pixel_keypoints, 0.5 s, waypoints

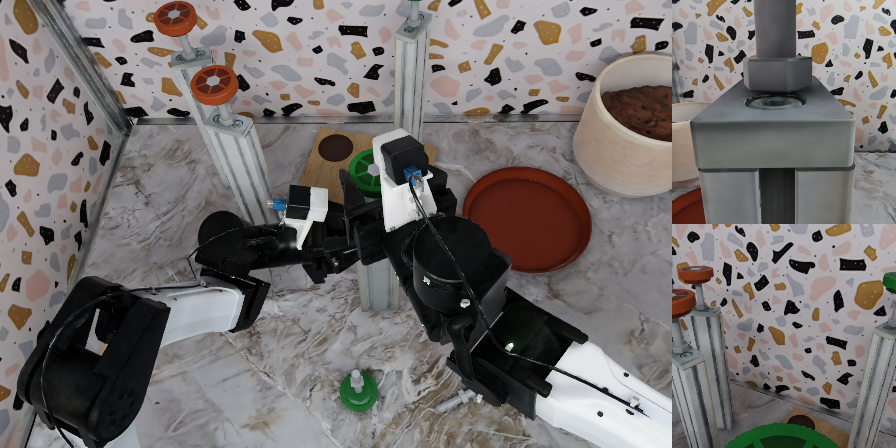R 42 -57 587, -35 -76 55, 93 -34 12, 58. L 49 10 698, 97 -14 -20, 2 87 -50, 30. Camera 853, -8 -51 -85

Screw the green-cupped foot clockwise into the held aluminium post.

R527565507524415519590434476 L449528500537519513537499491
